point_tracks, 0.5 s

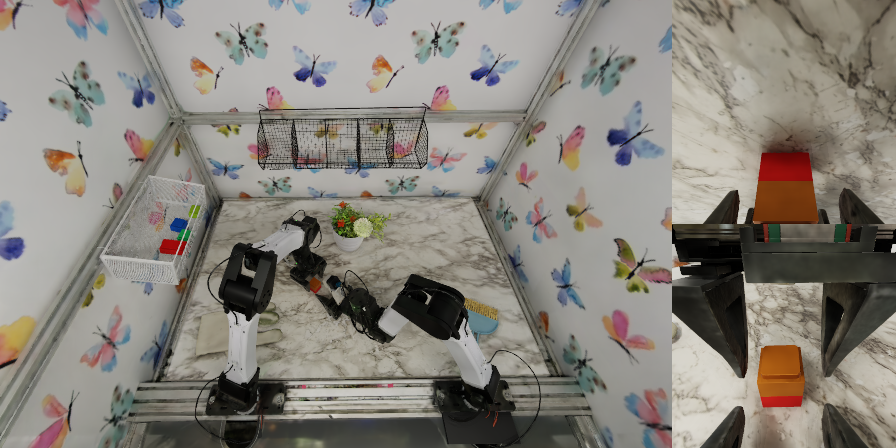R -39 223 937, -74 -29 60, 63 -60 49, 53. L -76 193 951, 20 74 64, 62 -60 50, 60. Camera 897, 0 -63 -78
0: (352.4, 308.0, 0.864)
1: (317.0, 299.1, 0.919)
2: (331.4, 283.3, 0.955)
10: (303.6, 257.6, 0.874)
11: (321.0, 273.0, 0.971)
12: (305.4, 289.7, 0.931)

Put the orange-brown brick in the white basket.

0: (352.4, 308.0, 0.864)
1: (316.9, 299.2, 0.919)
2: (331.5, 283.2, 0.955)
10: (303.8, 256.9, 0.872)
11: (315.5, 278.3, 0.954)
12: (311.6, 282.5, 0.944)
